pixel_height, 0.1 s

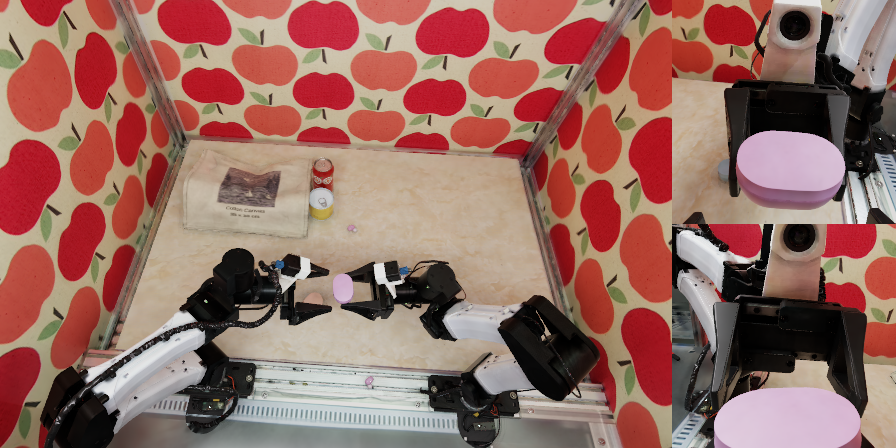R 38 759 321, -99 -10 -6, -6 -2 100, 58. L -8 751 319, 99 14 6, 7 -7 -99, 77. Camera 974, 2 84 54, 100 -2 0

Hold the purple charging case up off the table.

R347293207497501499487 L324288238507501495501
